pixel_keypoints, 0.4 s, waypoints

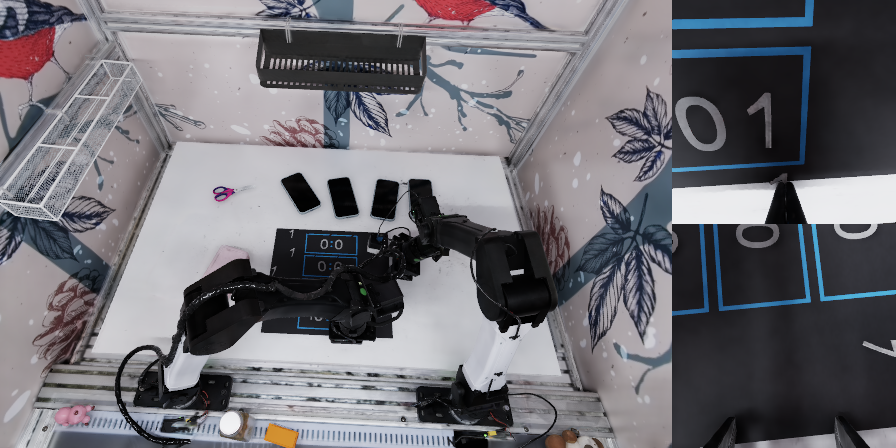R 141 110 958, -51 42 75, 14 -82 55, 63. L 38 269 849, 3 58 82, 100 2 -5, 0. Camera 872, 2 -55 -83

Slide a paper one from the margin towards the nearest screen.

R583548512555597508556553515 L526630516533652519525651520
